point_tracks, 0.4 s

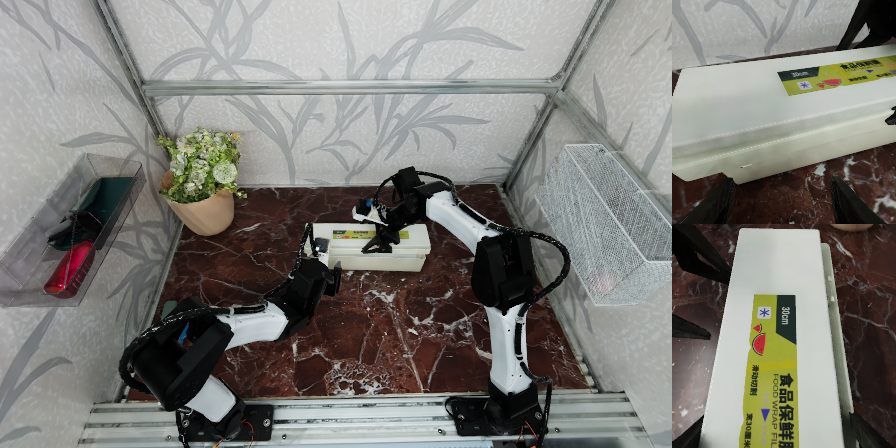R 80 36 937, -73 44 52, -2 -77 64, 85. L -27 103 901, 25 -42 87, 96 21 -17, 65. Camera 880, 0 -63 -77
0: (401.1, 217.2, 0.874)
1: (366.4, 252.7, 0.903)
2: (363.7, 222.4, 0.970)
10: (311.7, 289.5, 0.797)
11: (341.2, 266.5, 0.894)
12: (310.4, 259.1, 0.909)

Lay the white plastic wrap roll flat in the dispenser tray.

0: (398.1, 223.2, 0.906)
1: (364.4, 254.9, 0.943)
2: (363.2, 228.4, 1.001)
10: (311.7, 289.4, 0.797)
11: (341.2, 266.4, 0.894)
12: (310.4, 259.0, 0.909)
